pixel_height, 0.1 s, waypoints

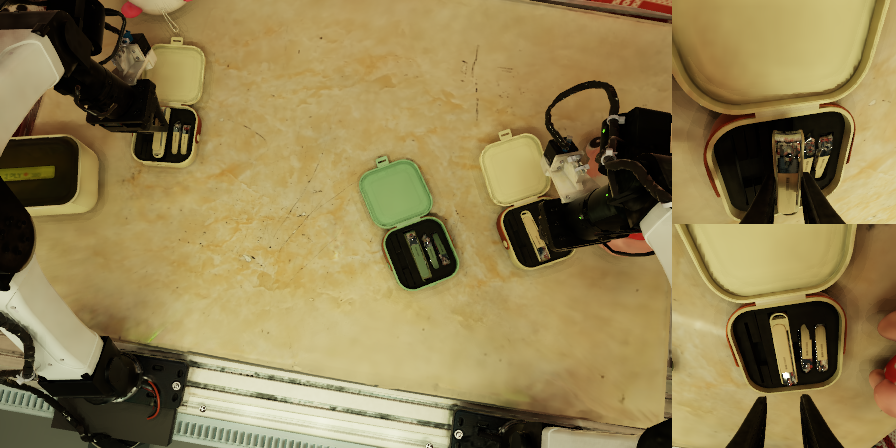R 325 669 113, 0 100 -2, 99 0 17, 23. L -297 708 296, 25 97 -3, 96 -25 -8, 17. Camera 750, 0 98 18, 100 0 0

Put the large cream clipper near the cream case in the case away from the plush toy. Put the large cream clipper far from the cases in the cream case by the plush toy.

R554231080499500500499 L157129034500501500484
